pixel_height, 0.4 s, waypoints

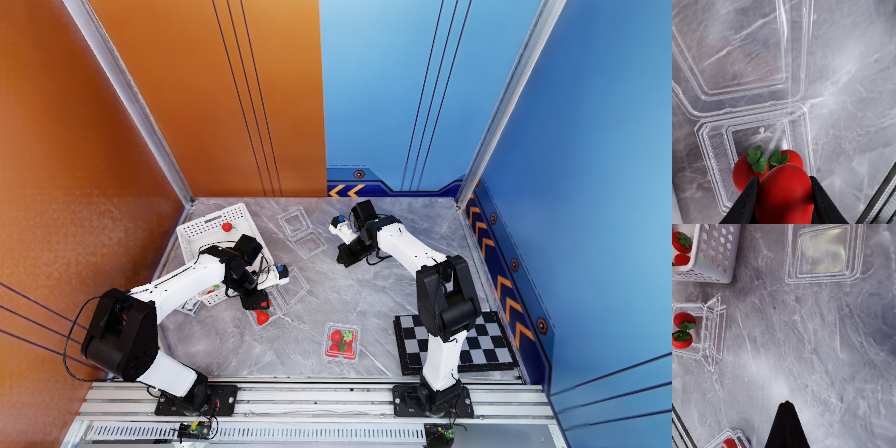R 6 762 496, -54 83 13, 70 36 62, 0. L -223 806 377, 27 96 -2, 45 -14 -88, 35. Camera 892, -1 76 65, 100 1 0

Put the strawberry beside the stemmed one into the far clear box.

R340260130500500500501 L272305049500500500497
